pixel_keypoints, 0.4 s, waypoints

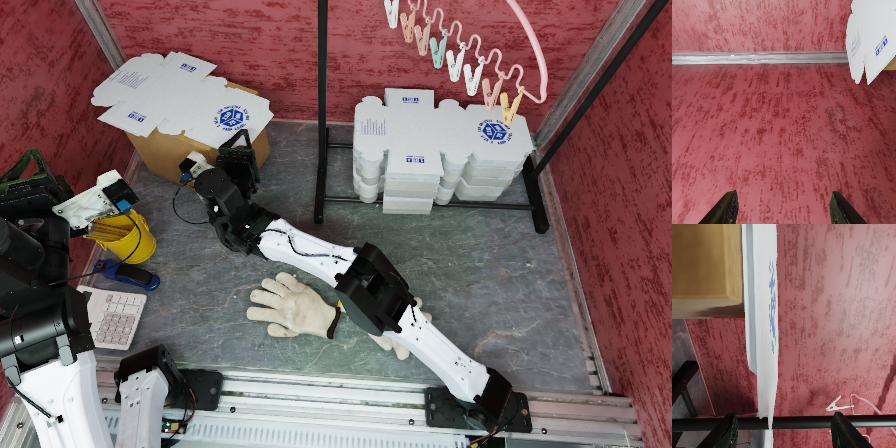R -187 -166 813, 10 -86 50, 1 -50 -87, 53. L -410 -76 550, -31 -83 47, -2 50 87, 54. Camera 853, 1 -50 -86

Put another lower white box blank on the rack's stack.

R399452504415400507408362500 L209527500227443500195394500
